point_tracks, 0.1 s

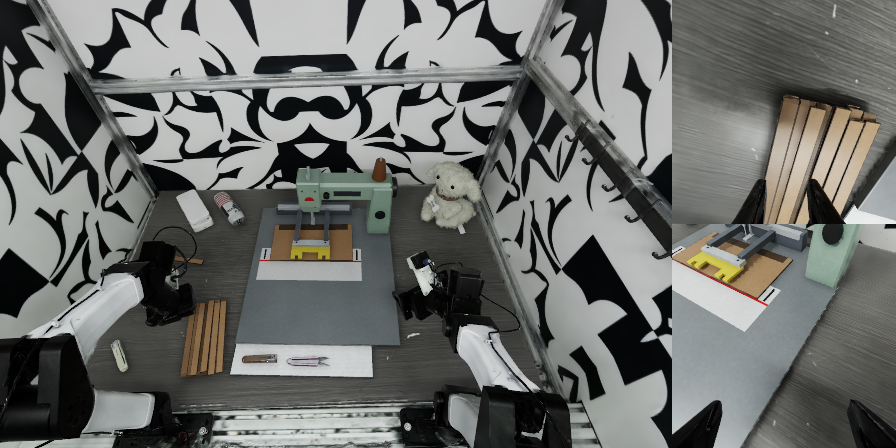R 189 157 865, -40 -16 90, 87 -39 31, 89. L -380 225 862, 1 50 86, 94 -31 17, 27. Camera 875, -2 -64 -77
0: (443.5, 304.3, 0.756)
1: (393.5, 296.4, 0.848)
2: (428.1, 277.0, 0.882)
10: (163.2, 298.3, 0.758)
11: (194.1, 310.1, 0.866)
12: (175.2, 316.8, 0.858)

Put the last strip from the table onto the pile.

0: (443.5, 304.4, 0.756)
1: (393.4, 296.4, 0.848)
2: (428.2, 277.0, 0.882)
10: (160.4, 284.7, 0.779)
11: (191.8, 295.0, 0.890)
12: (171.1, 305.5, 0.877)
